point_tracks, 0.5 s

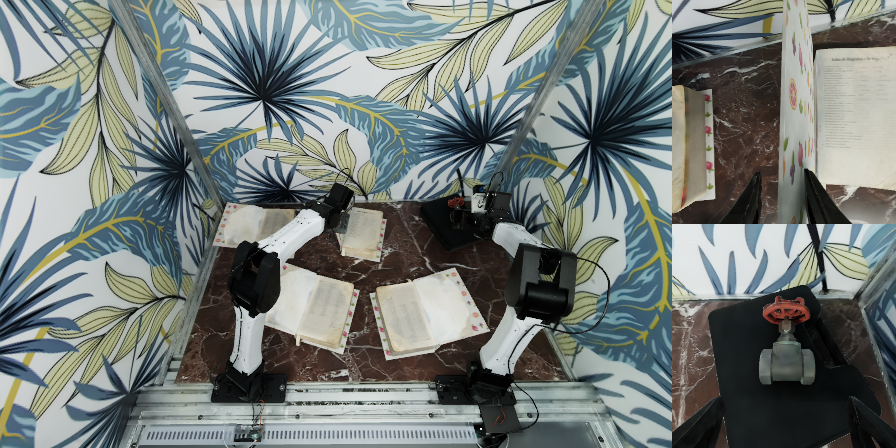R 467 -26 982, 3 -17 99, 100 -1 -3, 92. L -9 -6 954, 3 5 100, 98 21 -4, 32. Camera 879, -3 -64 -77
0: (483.6, 222.1, 0.864)
1: (450.9, 216.8, 0.984)
2: (482.7, 216.6, 0.981)
10: (331.7, 220.0, 0.835)
11: (340.7, 223.9, 0.953)
12: (326.1, 220.8, 0.956)

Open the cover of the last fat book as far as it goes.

0: (483.6, 222.1, 0.864)
1: (450.9, 216.8, 0.984)
2: (482.8, 216.6, 0.981)
10: (310.0, 214.8, 0.849)
11: (329.3, 224.8, 0.953)
12: (315.2, 224.3, 0.968)
